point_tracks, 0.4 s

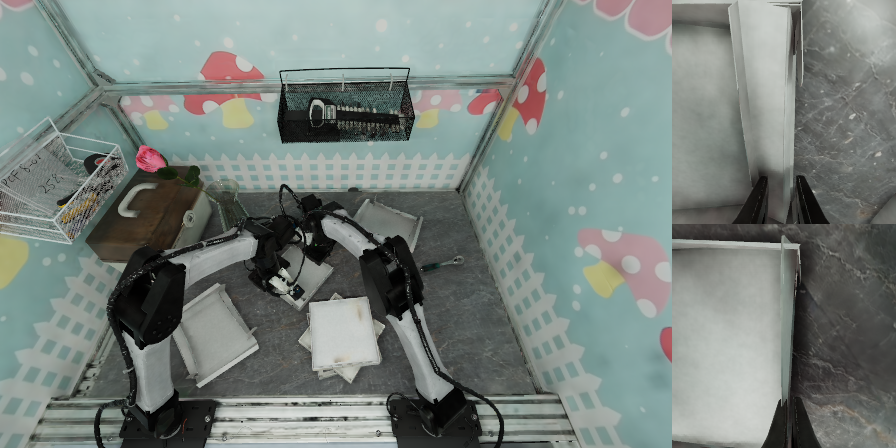R -59 106 895, -16 53 83, 56 -65 52, 3. L -182 181 830, 0 62 78, -60 62 -50, 17. Camera 796, 0 -62 -78
0: (322.0, 239.1, 0.795)
1: (315.4, 259.8, 0.889)
2: (319.6, 254.7, 0.901)
10: (266.9, 264.2, 0.736)
11: (270.0, 289.6, 0.821)
12: (279.0, 280.4, 0.839)

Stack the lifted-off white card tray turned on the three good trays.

0: (322.1, 239.1, 0.795)
1: (315.7, 259.5, 0.890)
2: (319.4, 255.0, 0.901)
10: (267.1, 267.7, 0.745)
11: (270.1, 292.6, 0.829)
12: (278.9, 283.6, 0.848)
